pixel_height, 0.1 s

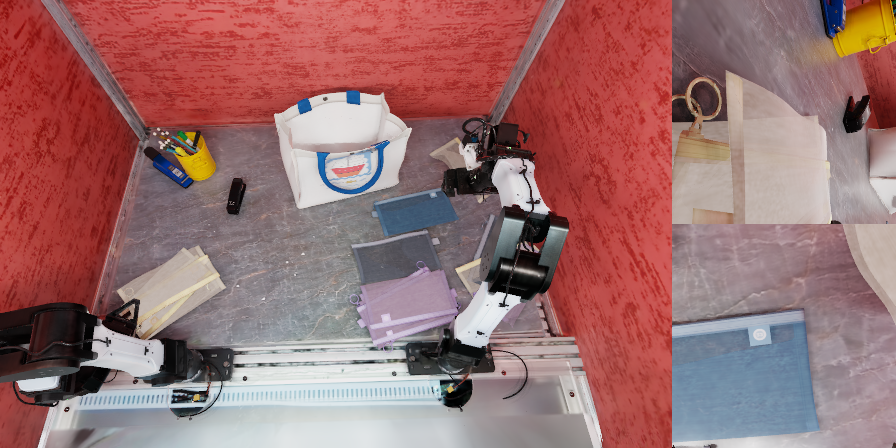R 325 810 537, -14 91 38, 99 9 13, 91. L -493 871 229, 9 39 91, 43 -84 32, 41. Camera 934, -1 88 47, 100 1 0

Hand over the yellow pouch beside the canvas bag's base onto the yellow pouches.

R461186125501499500501 L133316043490498508503
